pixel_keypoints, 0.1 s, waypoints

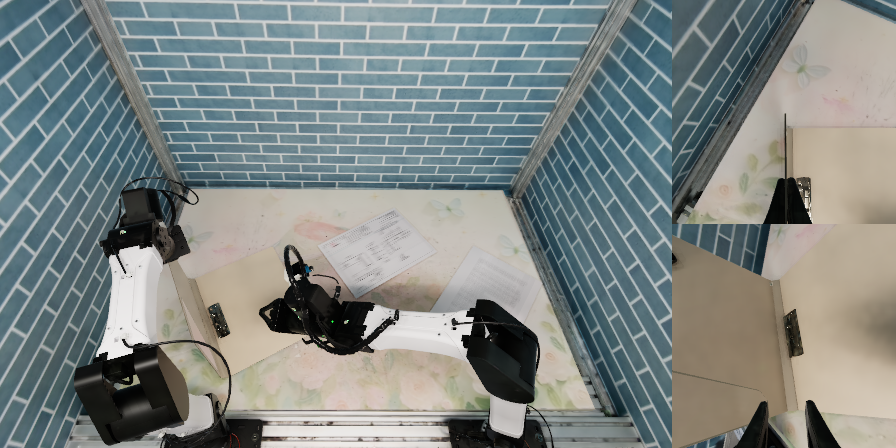R -149 197 799, -76 5 65, 63 29 72, 25. L -385 59 818, -29 13 95, 88 -37 32, 3. Camera 896, 1 -63 -78

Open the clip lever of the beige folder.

R469677508436653537450650524 L322544497346543501340546507
